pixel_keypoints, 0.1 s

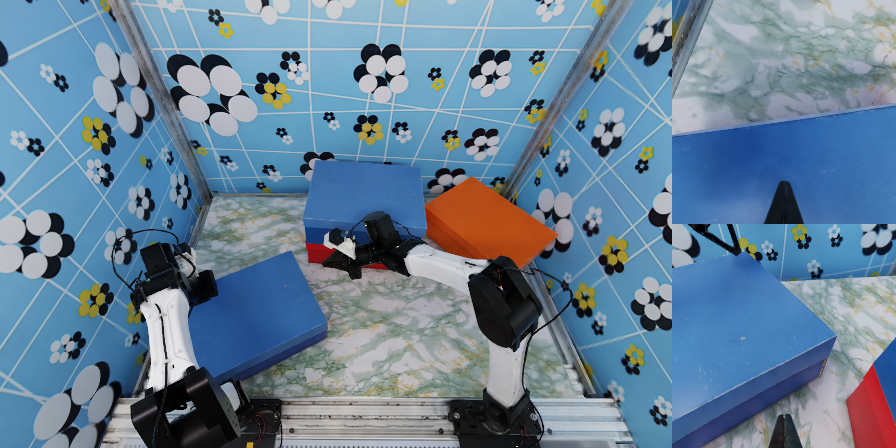R -24 109 856, -90 25 34, 4 -76 65, 0. L -330 168 800, 2 17 99, 93 -37 5, 0. Camera 885, 0 -63 -77

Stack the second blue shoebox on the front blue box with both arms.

R532545499491564499492555499 L344632467375609472368613475
